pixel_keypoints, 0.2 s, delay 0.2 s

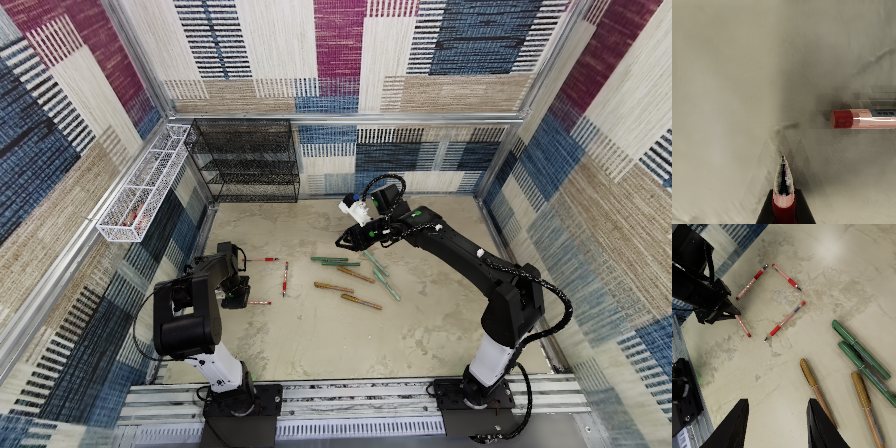R 21 48 801, -75 28 60, 54 -26 80, 37. L -301 255 918, 0 63 78, 0 -78 63, 9. Camera 888, -1 -63 -78

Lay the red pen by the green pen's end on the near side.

R543510503501532499513522507 L396593491410608498407628488
